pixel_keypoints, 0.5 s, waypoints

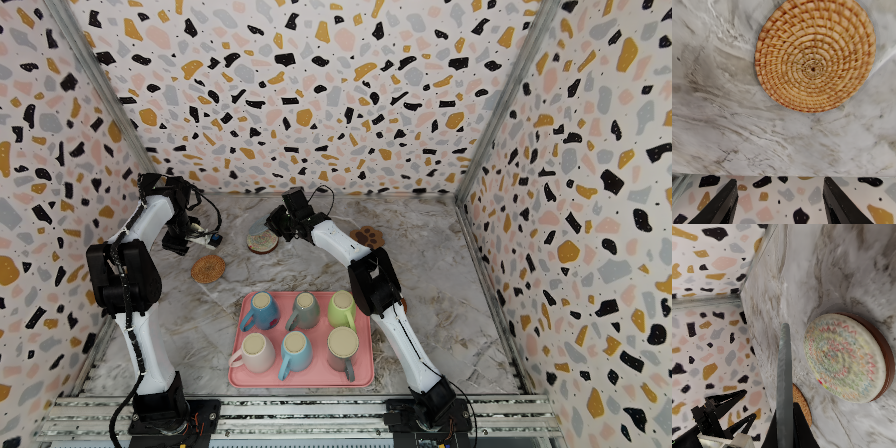R -218 1 1007, -74 3 67, 46 75 48, 6. L -464 63 961, -22 53 82, -13 82 -56, 61. Camera 886, 2 -65 -76

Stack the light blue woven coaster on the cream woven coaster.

R457499500432498502435503498 L342504510340555495354521508
